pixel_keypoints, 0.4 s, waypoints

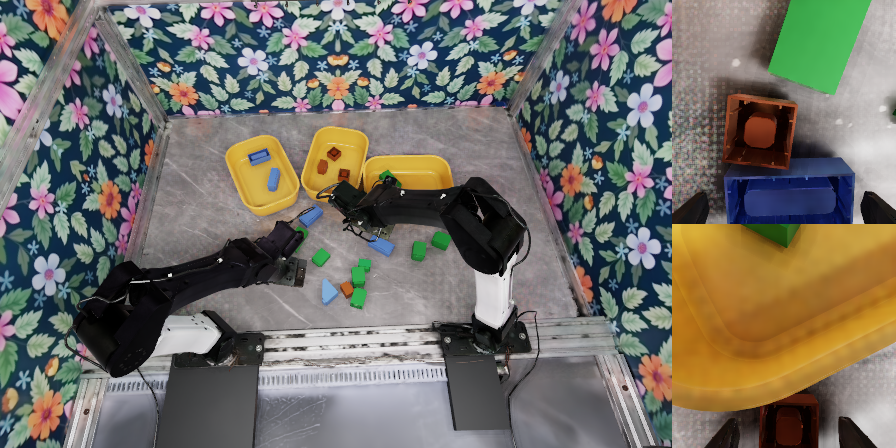R 112 -8 986, 22 1 98, 89 40 -20, 56. L -136 121 927, 8 19 98, 99 12 -10, 87. Camera 896, -1 -48 -88

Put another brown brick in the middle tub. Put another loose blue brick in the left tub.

R535495513527488513556507509 L439559512472572511428564509
